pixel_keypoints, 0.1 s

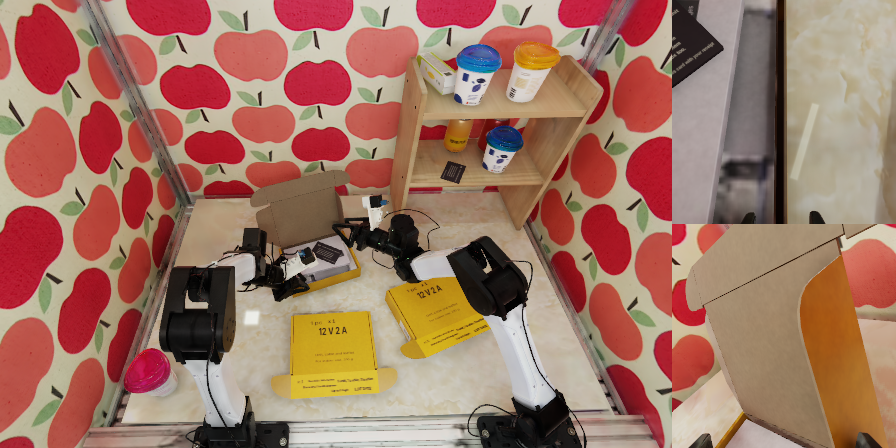R 18 2 990, -86 -36 36, 45 -22 87, 70. L -88 162 956, 65 29 70, 34 72 -61, 23. Camera 888, -1 -64 -77

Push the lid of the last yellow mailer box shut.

R553527483505511479520498488 L430575488468600486462577492
